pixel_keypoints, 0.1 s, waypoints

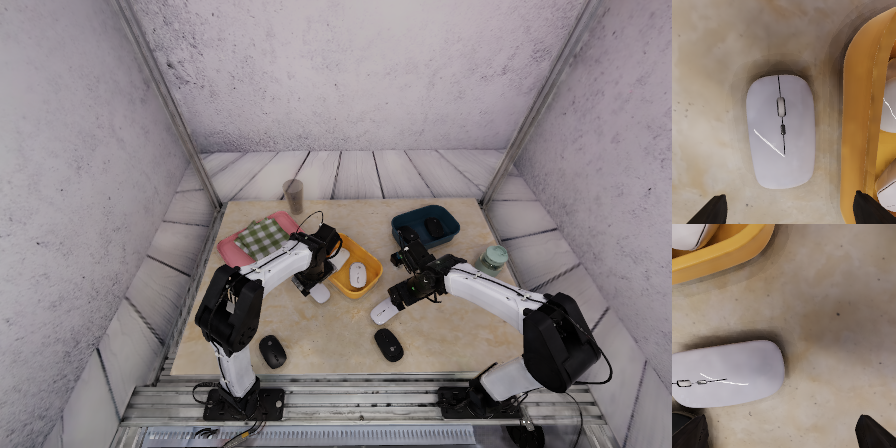R 215 216 865, -12 45 89, 89 -35 29, 86. L -64 182 899, 0 50 87, 75 -57 33, 73. Camera 885, -1 -65 -76

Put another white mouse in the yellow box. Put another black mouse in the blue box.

R584618451554646452586620455 L478568503488575503469600505
